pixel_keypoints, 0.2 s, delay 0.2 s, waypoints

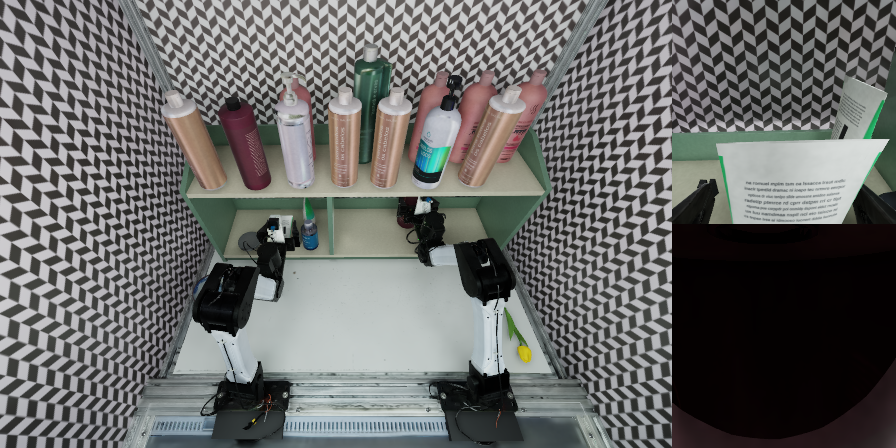R 283 -96 1005, -9 -81 57, 100 -8 4, 93. L -185 1 937, 0 -79 62, 100 1 0, 88. Camera 899, -1 -63 -78

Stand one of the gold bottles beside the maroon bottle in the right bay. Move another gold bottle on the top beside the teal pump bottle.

R586501498561462494594458496 L438558456462511463426511462
